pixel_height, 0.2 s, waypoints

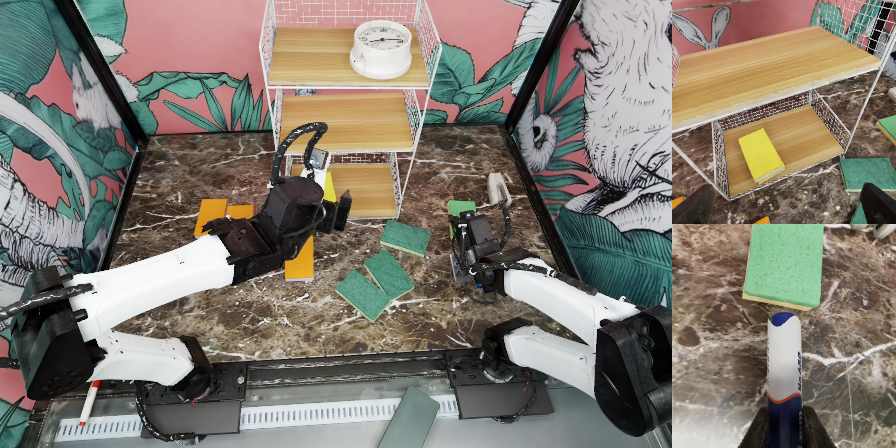R 322 782 435, 26 80 54, 95 -31 1, 21. L -24 567 473, 30 35 89, 94 5 -34, 92. Camera 838, 0 82 57, 100 0 0

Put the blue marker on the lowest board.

R461248074513495491479 L315201247501488495501
